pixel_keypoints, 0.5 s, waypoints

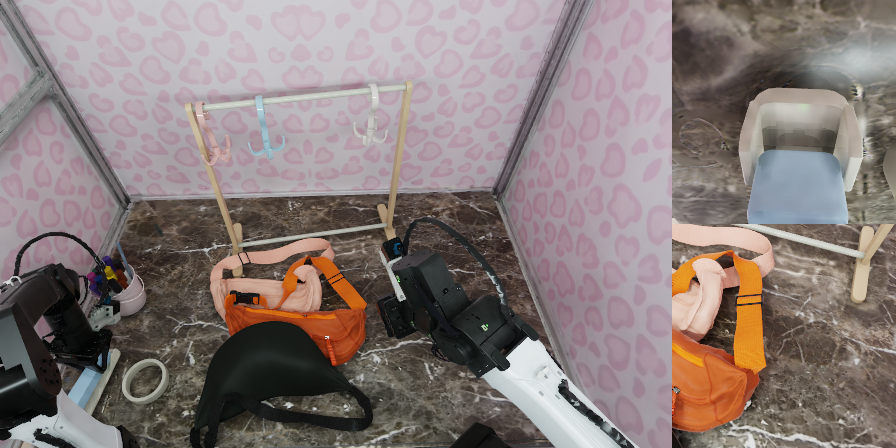R 113 131 696, -19 -2 98, 91 -38 17, 67. L -509 299 819, -2 81 58, 99 7 -8, 30. Camera 871, -1 -65 -76

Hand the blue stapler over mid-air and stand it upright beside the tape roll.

R589635507538630503583598507 L242663518270722511253719511
